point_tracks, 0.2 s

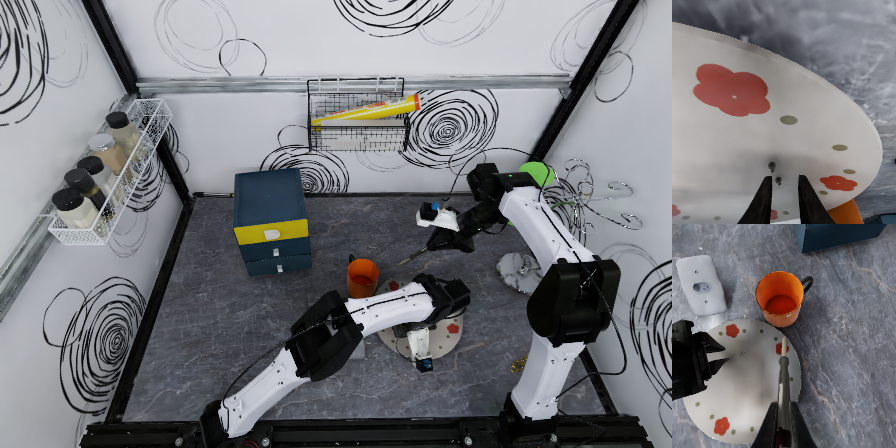R 235 51 844, -60 49 63, 6 -76 65, 9. L 172 261 897, -12 42 90, -97 14 -20, 22. Camera 886, 1 -64 -77
0: (474.5, 220.6, 0.769)
1: (433.3, 249.9, 0.835)
2: (431.8, 240.4, 0.854)
10: (417.9, 316.6, 0.789)
11: (394.9, 326.5, 0.892)
12: (409.9, 323.3, 0.901)

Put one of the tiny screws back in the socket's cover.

0: (474.6, 220.6, 0.769)
1: (433.0, 248.4, 0.838)
2: (432.1, 241.9, 0.851)
10: (420.1, 318.3, 0.790)
11: (398.5, 327.1, 0.896)
12: (413.3, 324.0, 0.902)
